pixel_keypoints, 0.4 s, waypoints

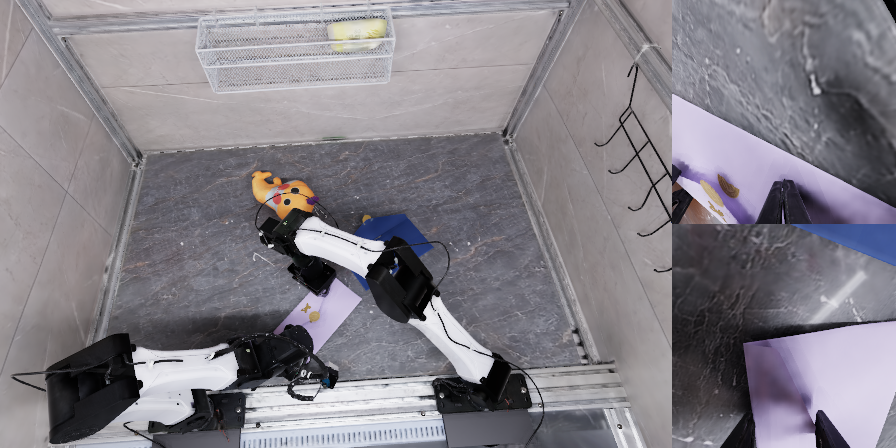R -41 158 993, 19 61 77, 74 43 -52, 38. L -66 278 934, 39 7 92, -41 90 11, 0. Camera 958, -2 -51 -86

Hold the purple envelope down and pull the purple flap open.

R473553485477586483491602488 L443701504467691504470680505
